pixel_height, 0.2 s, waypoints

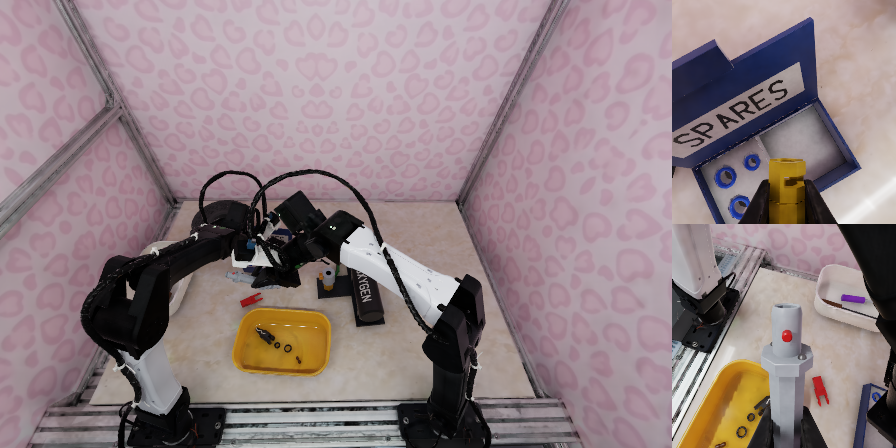R -155 561 331, -76 62 -17, -28 -8 96, 17. L -192 738 536, 29 84 46, 81 4 -58, 23. Camera 828, 2 75 66, 100 -3 0

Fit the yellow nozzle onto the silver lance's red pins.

R256279262503496491483 L219249173534535548477
